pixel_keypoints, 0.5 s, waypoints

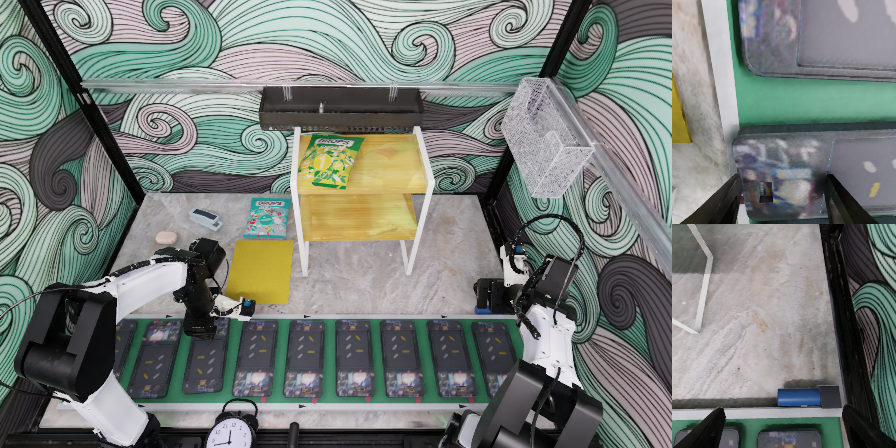R 367 145 858, -1 -5 100, 100 1 2, 90. L -296 242 892, -1 68 73, 5 73 -68, 58. Camera 887, 1 -65 -76

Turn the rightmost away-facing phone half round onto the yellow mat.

R686615500637594500681595500 L356579468373634489369614456
